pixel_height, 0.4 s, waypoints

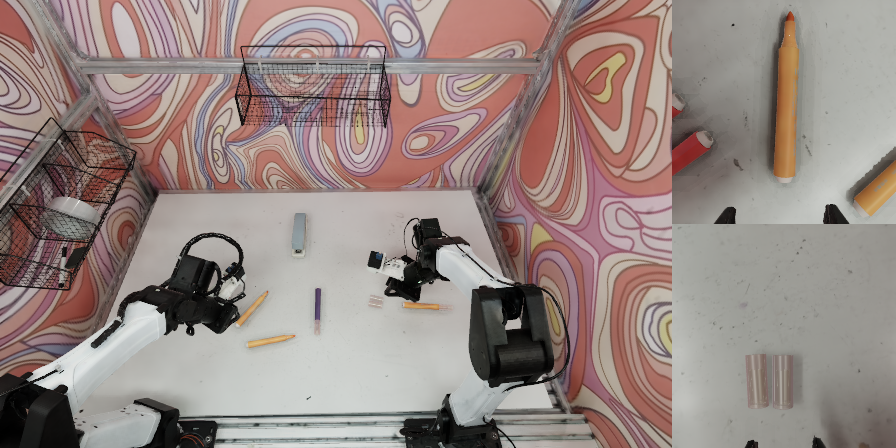R 138 803 443, -47 87 12, 27 1 96, 26. L -261 795 374, 22 91 36, 85 0 -53, 39. Camera 878, 0 77 63, 100 0 0

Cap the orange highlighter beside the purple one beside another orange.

R390289074500500500499 L234308090507504494501
